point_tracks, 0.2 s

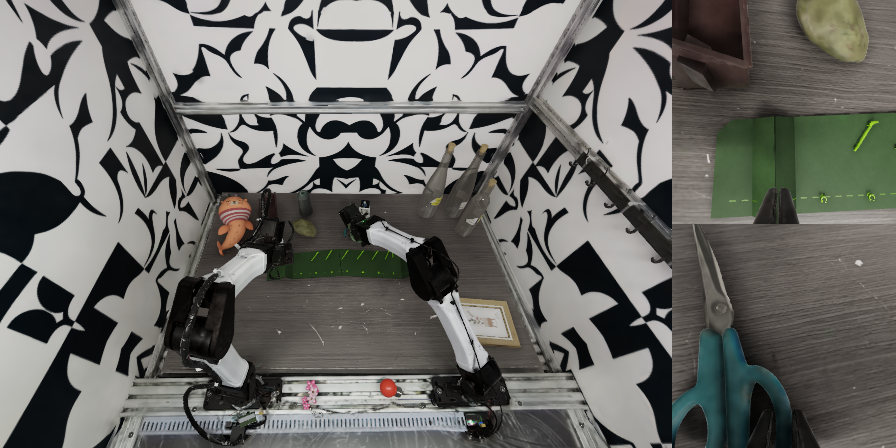R 104 30 1095, 16 0 99, 98 12 -16, 11. L -180 105 954, 3 12 99, 99 -10 -2, 0. Camera 905, 1 -62 -78
0: (360.7, 232.8, 0.977)
1: (359.0, 231.3, 1.098)
2: (367.1, 232.4, 1.093)
10: (273.3, 254.8, 0.835)
11: (285.3, 255.0, 0.954)
12: (279.4, 255.6, 0.954)

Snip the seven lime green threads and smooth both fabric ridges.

0: (358.1, 235.7, 0.987)
1: (357.4, 234.6, 1.107)
2: (362.6, 235.2, 1.105)
10: (273.1, 252.9, 0.835)
11: (285.4, 251.9, 0.954)
12: (279.5, 252.5, 0.954)
